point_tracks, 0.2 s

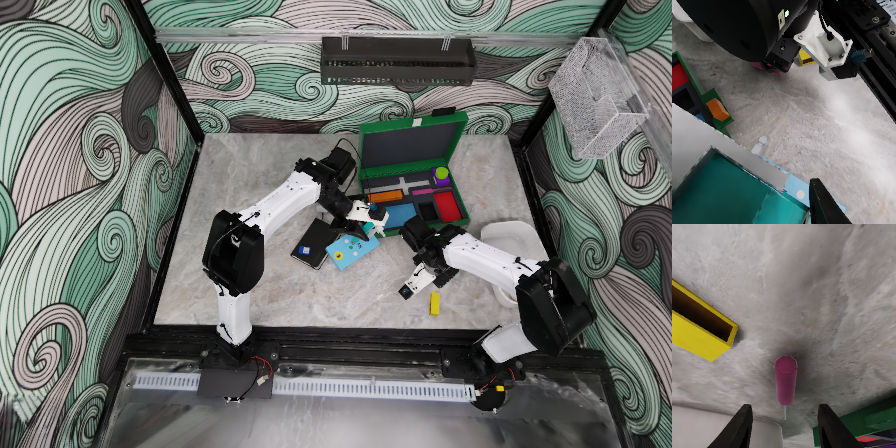R 271 128 970, 26 30 92, -62 -67 40, 45. L 80 20 906, 65 57 50, -43 82 -38, 32. Camera 956, -1 -51 -86
0: (435.1, 261.9, 0.860)
1: (444.4, 279.8, 0.957)
2: (426.8, 262.3, 0.983)
10: (336.8, 203.5, 0.845)
11: (363.3, 240.3, 0.896)
12: (371.3, 223.4, 0.916)

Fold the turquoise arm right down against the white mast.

0: (435.2, 261.9, 0.860)
1: (444.3, 279.6, 0.957)
2: (427.0, 262.5, 0.983)
10: (336.8, 203.8, 0.842)
11: (364.2, 239.9, 0.893)
12: (371.4, 224.7, 0.910)
